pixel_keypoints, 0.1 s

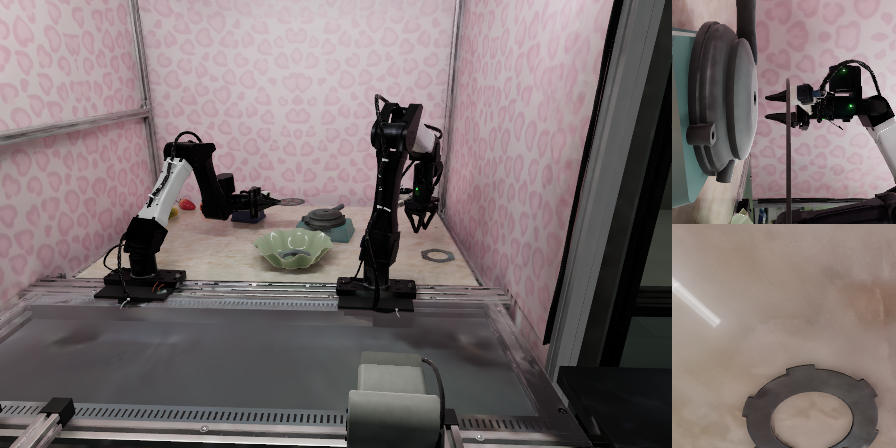R 259 9 1339, 1 95 32, 70 -24 68, 40. L -202 -74 1497, 100 0 -5, -2 -95 -31, 2. Camera 536, 0 -94 -33

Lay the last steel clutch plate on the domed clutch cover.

R598449505591509499599500510 L407468500441465501442470499
